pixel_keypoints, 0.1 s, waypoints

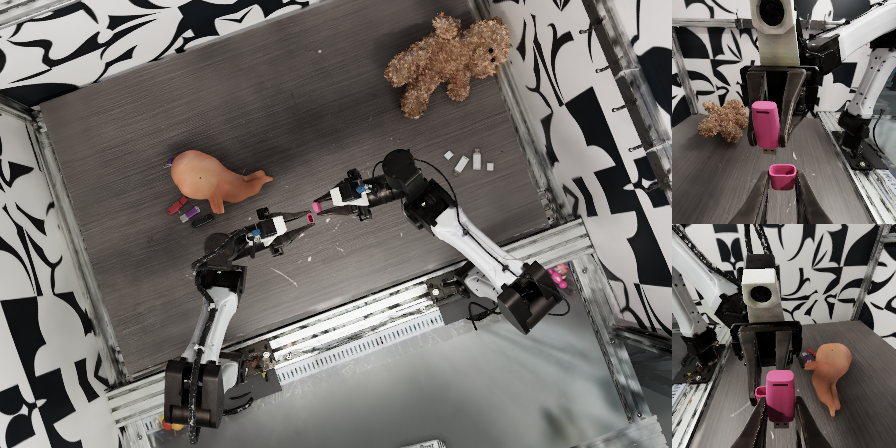R -28 -35 1120, -95 27 15, -26 -96 7, 19. L -59 -8 1146, 94 -34 2, 34 94 -7, 19. Camera 1389, 0 -5 -100

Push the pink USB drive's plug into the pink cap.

R543457484488498478482475471 L417524500474505500469483500
